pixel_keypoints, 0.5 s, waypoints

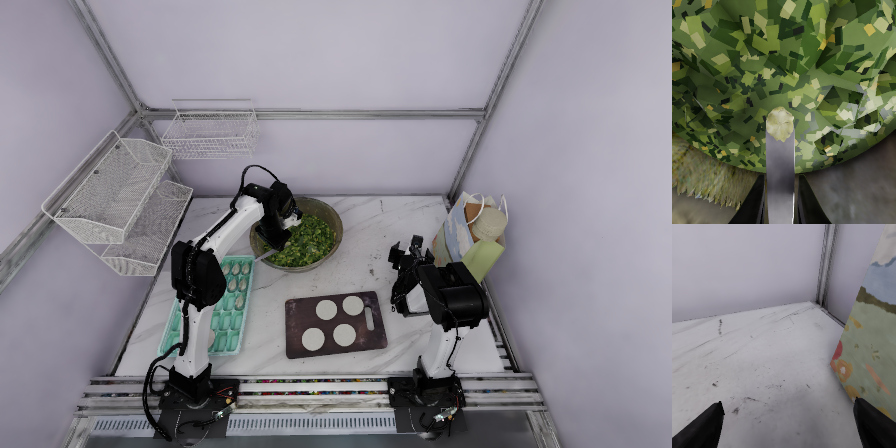R 262 83 959, 32 -59 74, 95 23 -22, 93. L -190 73 921, 2 60 80, 76 51 -40, 19. Camera 876, 0 -64 -77

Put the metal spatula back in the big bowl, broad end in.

R571574500560530500593542500 L435506515445544510439537506
